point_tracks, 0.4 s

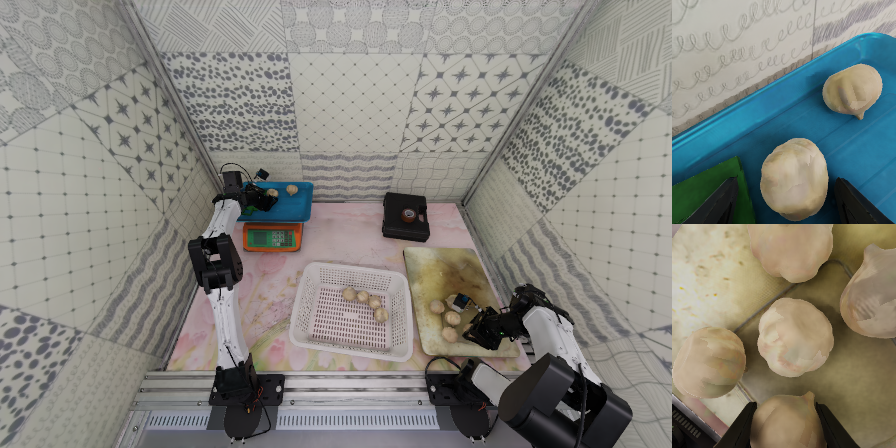R 415 332 699, -24 51 83, 70 -50 51, 42. L -283 -118 950, 39 -21 90, 83 50 -24, 71. Camera 799, 0 -63 -77
0: (502.8, 325.6, 0.600)
1: (465.9, 338.6, 0.683)
2: (473.9, 323.7, 0.715)
10: (247.8, 198.9, 0.842)
11: (277.2, 201.0, 0.938)
12: (260.7, 190.8, 0.961)

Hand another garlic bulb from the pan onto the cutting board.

0: (501.2, 325.6, 0.608)
1: (463.9, 339.5, 0.689)
2: (473.6, 321.8, 0.726)
10: (251.1, 197.8, 0.850)
11: (279.4, 199.3, 0.947)
12: (264.1, 189.8, 0.968)
